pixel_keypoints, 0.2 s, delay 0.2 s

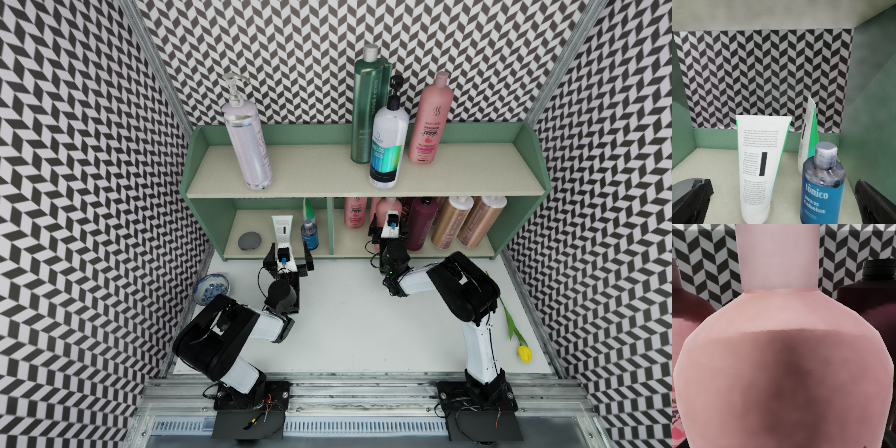R 174 -22 930, 8 -84 53, 100 6 -6, 79. L -141 68 838, -9 -85 53, 100 -8 4, 94. Camera 899, -1 -63 -78

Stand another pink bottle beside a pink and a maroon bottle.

R552538503542491504561492505 L454590500474531500434536500
